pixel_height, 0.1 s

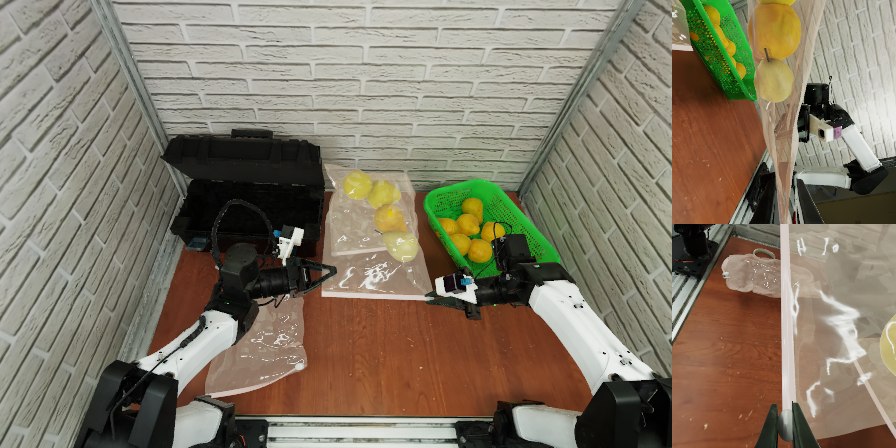R 214 697 356, -85 52 12, -2 -25 97, 10. L -9 644 389, 97 5 23, 12 -95 -30, 13. Camera 895, 1 78 63, 100 -1 0

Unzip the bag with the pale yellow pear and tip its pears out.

R435301219497492520490 L330274245497501501493
